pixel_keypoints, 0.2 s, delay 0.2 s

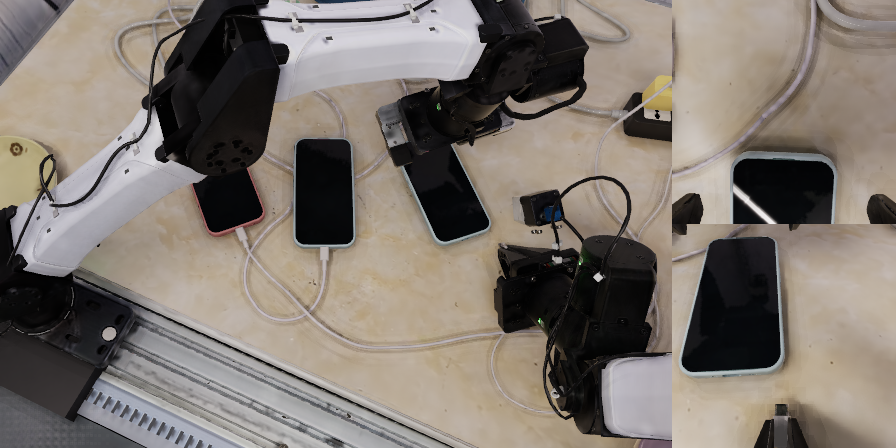R 201 37 739, -22 -43 87, 96 -23 13, 8. L 116 -109 789, -13 16 98, 93 -32 17, 93. Camera 702, 0 -45 -89

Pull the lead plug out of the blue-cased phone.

R729636507666553506682547504 L631306457643337464553378464
